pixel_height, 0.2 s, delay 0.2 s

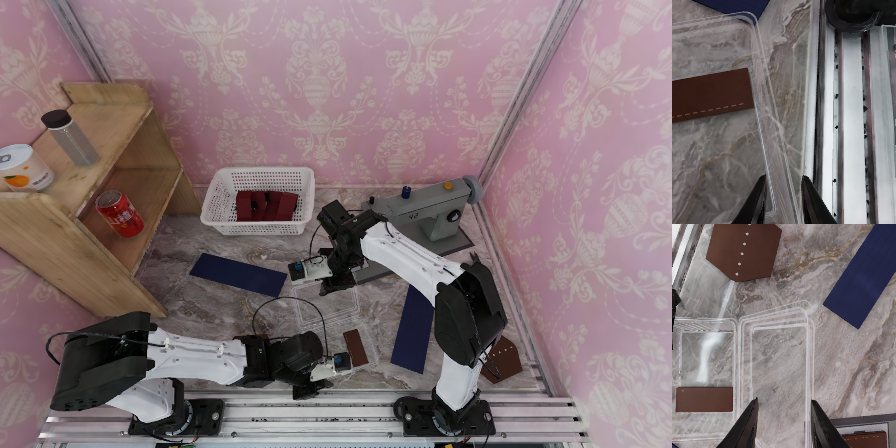R -35 708 388, -43 90 -7, -30 -7 95, 39. L -22 828 204, 60 80 4, 8 -1 -100, 27. Camera 867, 0 77 63, 100 0 0

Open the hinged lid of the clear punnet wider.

R328299154492499495499 L327378039500500500499
